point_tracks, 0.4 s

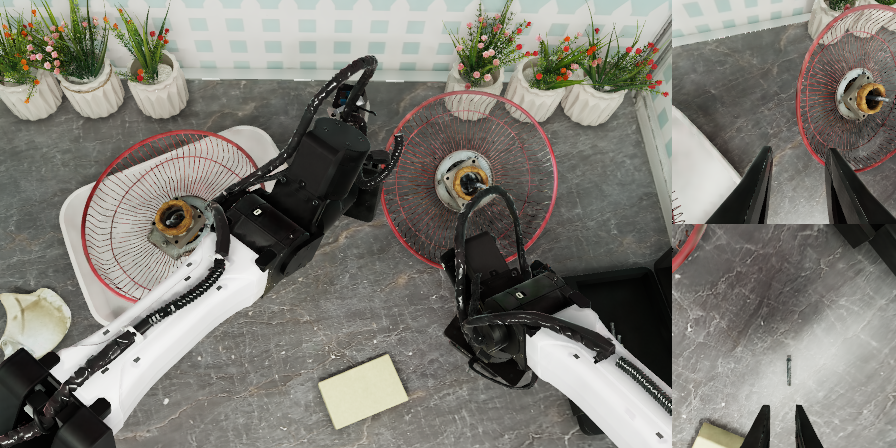R 193 163 809, 7 31 95, 78 58 -25, 17. L 29 -77 776, 35 -39 85, 93 29 -24, 33. Camera 867, 2 -43 -90
0: (498.6, 334.8, 0.695)
1: (470.7, 338.4, 0.813)
2: (494.2, 356.2, 0.804)
10: (324.6, 196.1, 0.673)
11: (378.5, 168.8, 0.770)
12: (339.8, 157.8, 0.782)

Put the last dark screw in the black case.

0: (500.0, 336.1, 0.693)
1: (473.2, 339.8, 0.812)
2: (497.2, 357.7, 0.802)
10: (324.6, 196.1, 0.673)
11: (378.6, 168.8, 0.769)
12: (339.6, 157.7, 0.782)
